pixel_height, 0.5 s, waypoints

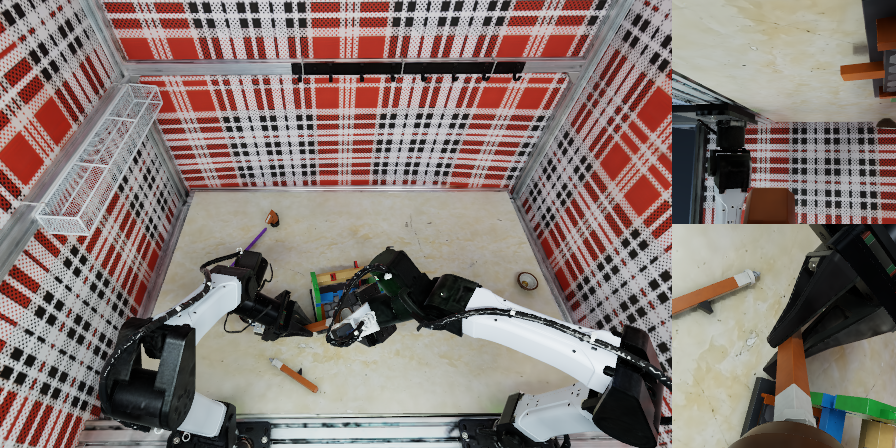R 19 683 306, -70 71 9, -41 -50 76, 54. L -64 763 321, 81 57 -14, 16 2 99, 14. Camera 886, 0 77 64, 100 0 0

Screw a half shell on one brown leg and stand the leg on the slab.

R345320203462538506498 L308329123500500500486
